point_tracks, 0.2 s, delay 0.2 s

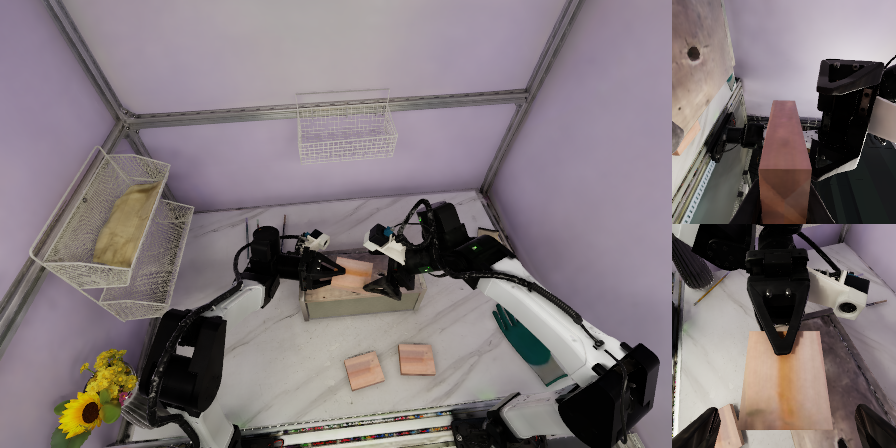R 80 100 698, -80 25 55, 19 -75 63, 91. L 8 117 735, 99 12 -8, 2 -65 -76, 21. Camera 882, -2 -63 -78
0: (423.4, 258.5, 0.633)
1: (368.8, 291.2, 0.663)
2: (374.9, 248.7, 0.733)
10: (289.2, 267.1, 0.745)
11: (339.8, 269.3, 0.720)
12: (339.3, 278.5, 0.750)

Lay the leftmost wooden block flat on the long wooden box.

0: (414.4, 261.4, 0.642)
1: (360.8, 293.3, 0.673)
2: (367.8, 251.0, 0.743)
10: (289.2, 267.1, 0.745)
11: (339.6, 271.7, 0.727)
12: (339.4, 276.2, 0.743)
